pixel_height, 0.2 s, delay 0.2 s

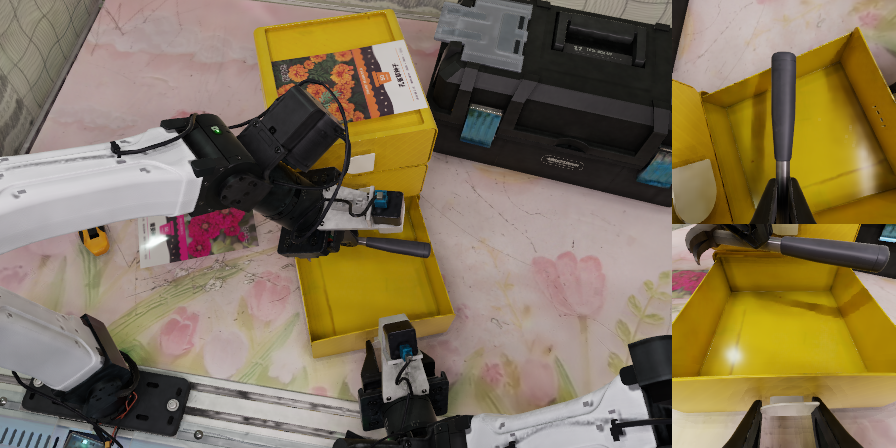R 68 701 202, -18 43 89, 98 -1 20, 38. L 19 627 322, 56 83 6, -14 17 -98, 10. Camera 744, 1 88 48, 100 -1 0

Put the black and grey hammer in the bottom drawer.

R388347043500500499489 L349247082503499498490
